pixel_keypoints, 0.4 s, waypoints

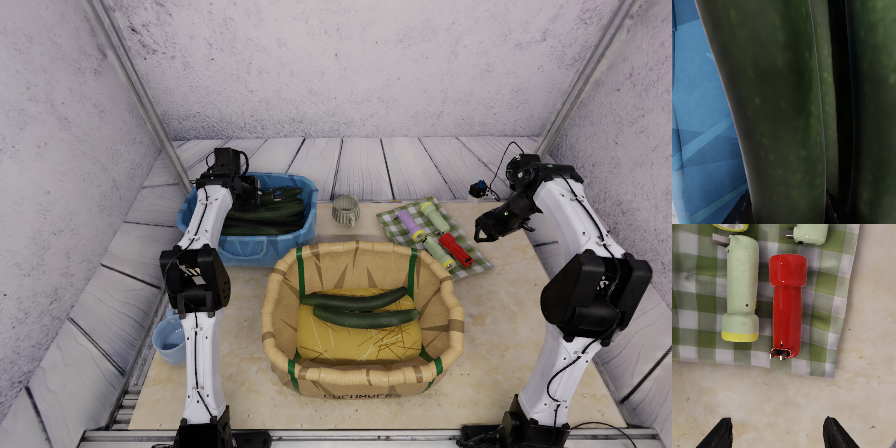R 397 27 811, -11 48 87, 89 -33 30, 48. L -244 -81 948, 17 3 99, 0 100 -4, 35. Camera 803, -1 -66 -75

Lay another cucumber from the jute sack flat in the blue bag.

R677481500640521502657510499 L405450521421464521421443517
